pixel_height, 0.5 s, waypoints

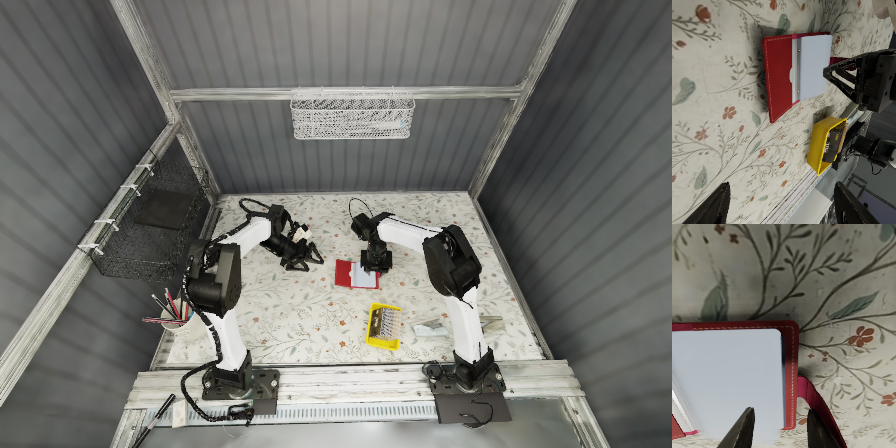R 128 843 480, 6 100 -6, 99 -7 -9, 32. L -84 764 467, 70 71 -11, 70 -71 -7, 70. Camera 876, -1 77 64, 100 1 0

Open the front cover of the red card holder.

R382269058504499506479 L313264112500500500501
